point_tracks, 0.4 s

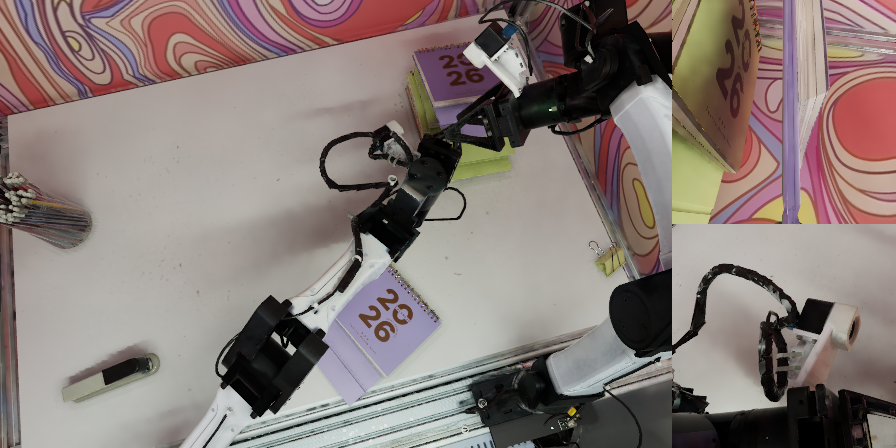R 180 -143 621, -76 10 64, 50 -55 67, 50. L 203 -159 743, 50 -78 38, -1 -45 -89, 5. Camera 790, 0 -29 -96
0: (550.9, 102.0, 0.544)
1: (453.4, 135.1, 0.597)
2: (468.2, 115.9, 0.644)
10: (424.2, 183.0, 0.697)
11: (455.4, 126.9, 0.732)
12: (452.0, 136.2, 0.754)

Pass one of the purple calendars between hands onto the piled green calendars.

0: (550.9, 102.0, 0.544)
1: (453.3, 135.1, 0.597)
2: (468.2, 115.8, 0.644)
10: (425.8, 187.8, 0.711)
11: (455.8, 132.5, 0.746)
12: (453.1, 139.5, 0.764)
